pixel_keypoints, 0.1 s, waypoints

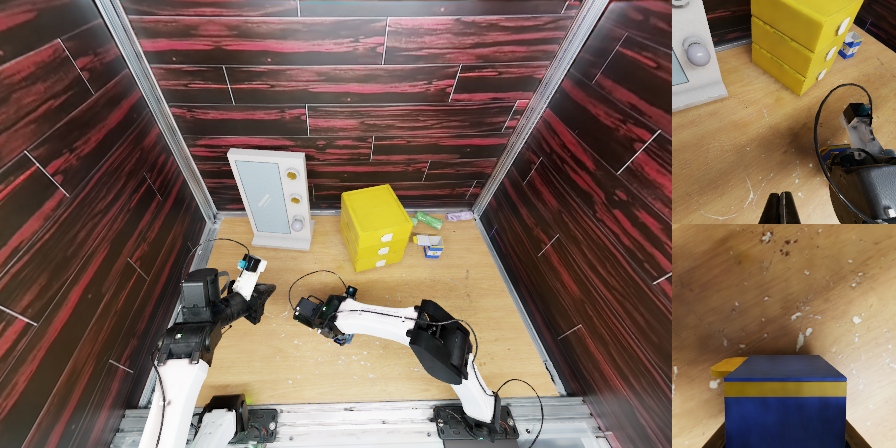R 18 313 846, 16 34 93, 90 33 -28, 49. L -164 162 686, 54 -17 82, 82 33 -47, 0. Camera 882, 1 -66 -75

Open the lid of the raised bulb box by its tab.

R505652432496634441515645458 L402628484450604468444600473
